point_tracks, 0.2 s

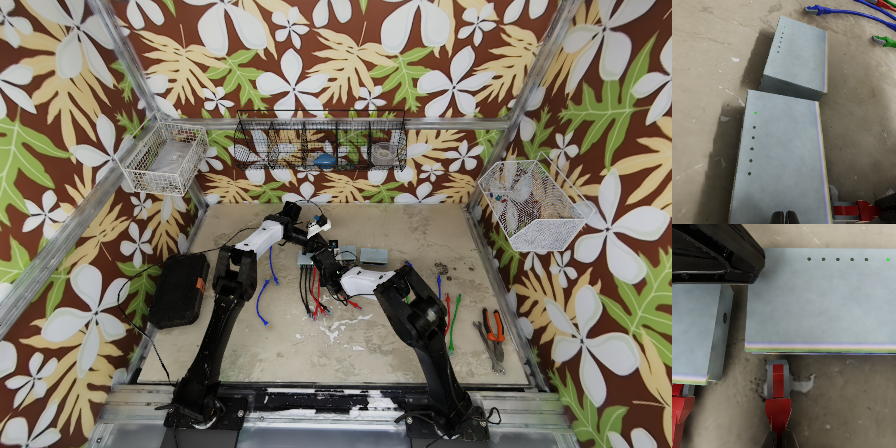R -4 169 993, -2 2 100, 100 -6 2, 6. L -28 88 1031, 88 38 29, 4 56 -83, 0. Camera 886, -2 -65 -76
0: (335.5, 278.0, 0.873)
1: (331.2, 272.4, 0.993)
2: (338.5, 272.0, 0.993)
10: (297.8, 236.2, 0.996)
11: (328.2, 250.0, 1.022)
12: (328.1, 246.5, 1.039)

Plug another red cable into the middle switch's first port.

0: (335.6, 277.7, 0.874)
1: (332.1, 272.3, 0.994)
2: (337.8, 271.9, 0.994)
